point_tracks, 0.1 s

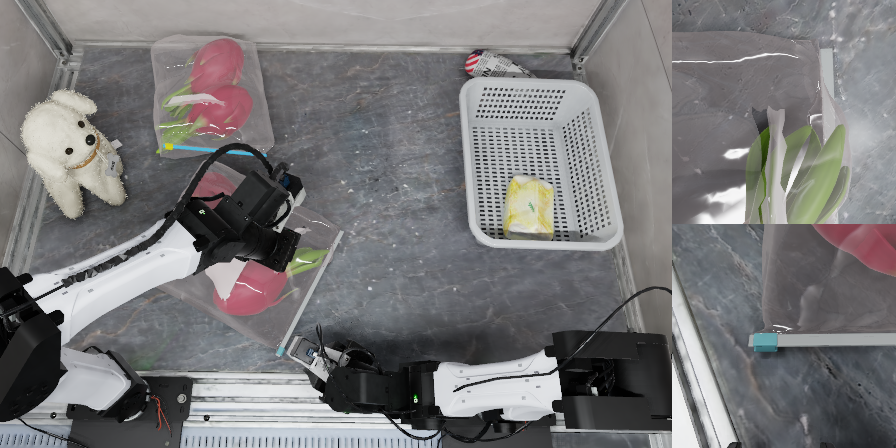R -34 234 853, -65 -6 76, 46 -83 32, 35. L -84 41 871, 37 15 92, 85 34 -40, 2. Camera 909, 1 -38 -92
0: (365.0, 384.1, 0.761)
1: (308.3, 377.5, 0.844)
2: (323.6, 347.6, 0.861)
10: (251.0, 239.0, 0.761)
11: (292.7, 250.0, 0.867)
12: (282.3, 245.4, 0.876)

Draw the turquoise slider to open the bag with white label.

0: (345.5, 378.7, 0.769)
1: (288.1, 373.2, 0.846)
2: (303.3, 343.5, 0.865)
10: (251.0, 239.0, 0.761)
11: (292.1, 249.9, 0.867)
12: (282.8, 245.7, 0.875)
